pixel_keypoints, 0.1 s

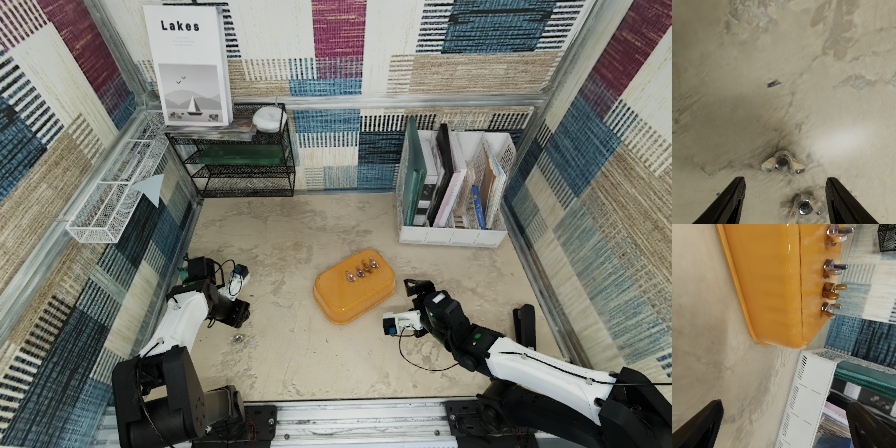R 199 197 852, -29 -26 92, -22 -92 -33, 88. L -274 241 876, 14 37 92, 93 27 -25, 61. Camera 891, -1 -62 -78

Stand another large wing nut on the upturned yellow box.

R600646500577636502571582498 L381626519416644514389626518
